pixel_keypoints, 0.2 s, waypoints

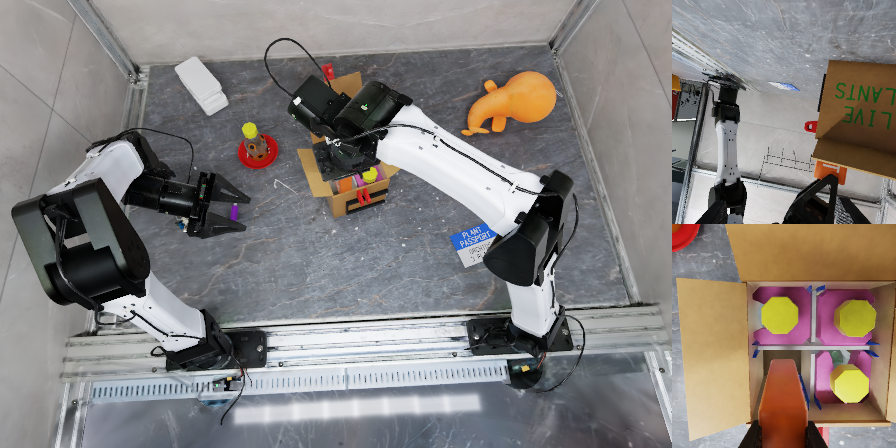R 11 -112 699, -8 5 100, 94 -32 9, 24. L -183 -21 709, 91 21 36, 0 -86 51, 57. Camera 804, -2 -34 -94

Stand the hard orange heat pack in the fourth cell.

R513400532500421528510417525 L340462497409459497403513489
